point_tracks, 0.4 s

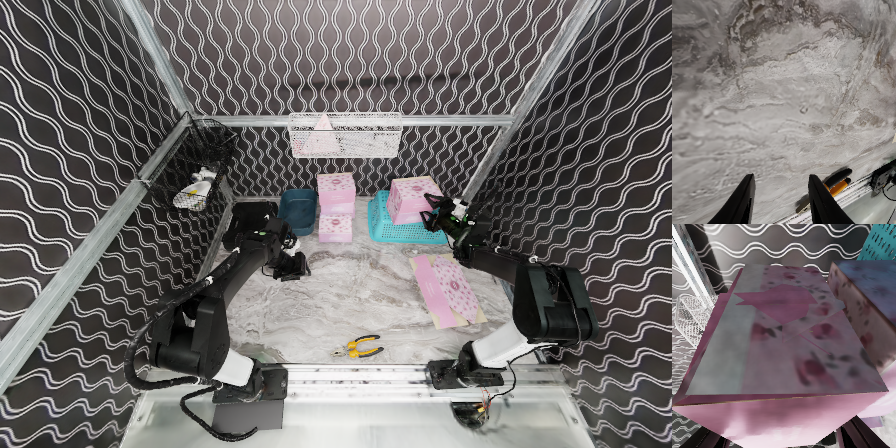R 311 -69 792, -47 -63 62, 3 69 72, 69. L -109 167 750, 44 49 75, 90 -31 -32, 41. Camera 799, 0 -63 -78
0: (452.2, 225.9, 0.717)
1: (428.4, 194.2, 0.760)
2: (422.0, 213.4, 0.824)
10: (280.5, 261.0, 0.659)
11: (311.1, 272.2, 0.740)
12: (295.4, 276.7, 0.759)

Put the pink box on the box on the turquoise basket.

0: (448.7, 228.8, 0.727)
1: (426.2, 196.8, 0.768)
2: (419.8, 214.9, 0.832)
10: (280.5, 261.0, 0.660)
11: (310.9, 272.2, 0.740)
12: (295.5, 276.6, 0.759)
